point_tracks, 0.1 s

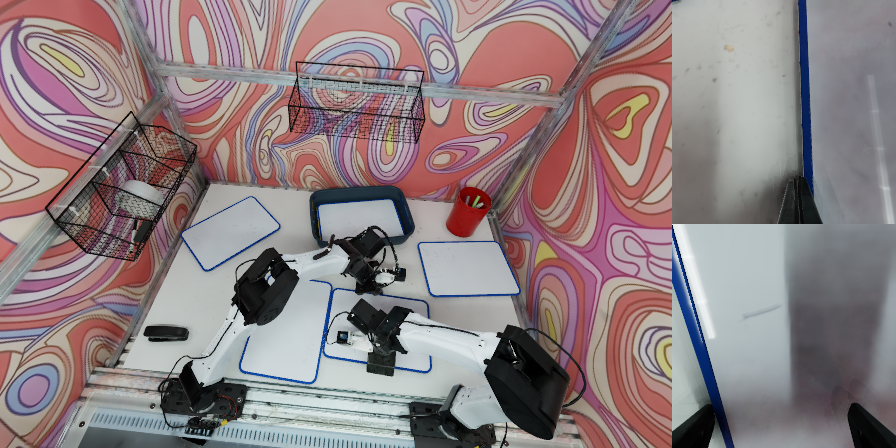R 118 341 834, 1 50 86, 15 -86 50, 89. L 133 208 950, 50 59 63, -15 78 -61, 0. Camera 881, 3 -63 -78
0: (384.9, 341.4, 0.731)
1: (377.8, 370.8, 0.807)
2: (380.9, 328.4, 0.862)
10: (361.4, 272.1, 0.874)
11: (378.7, 293.9, 0.944)
12: (379.1, 288.0, 0.956)

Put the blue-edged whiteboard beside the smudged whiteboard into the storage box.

0: (383.7, 340.0, 0.740)
1: (376.3, 367.8, 0.820)
2: (379.7, 325.6, 0.871)
10: (360.2, 276.6, 0.869)
11: (376.9, 299.2, 0.938)
12: (377.3, 293.3, 0.950)
